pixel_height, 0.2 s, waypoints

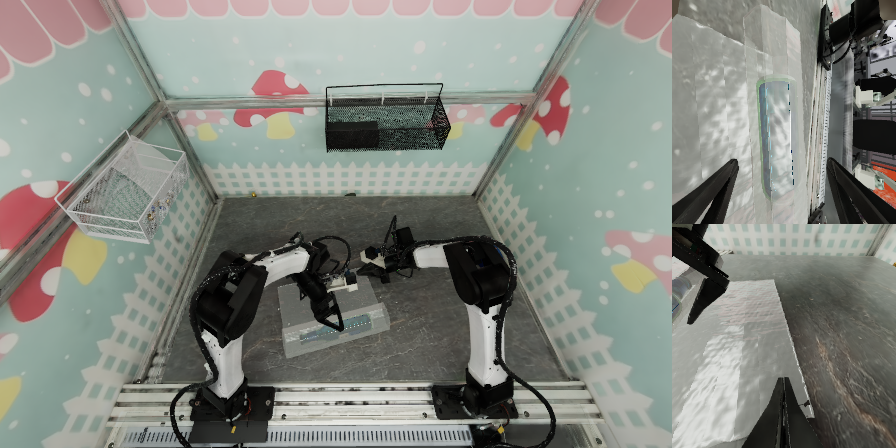R 84 782 426, -90 43 -6, -7 -1 100, 0. L 3 738 254, 57 64 -52, 13 -69 -71, 91. Camera 796, 0 77 63, 100 0 0

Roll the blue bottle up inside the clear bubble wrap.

R362274002498503494500 L333313069503500508501
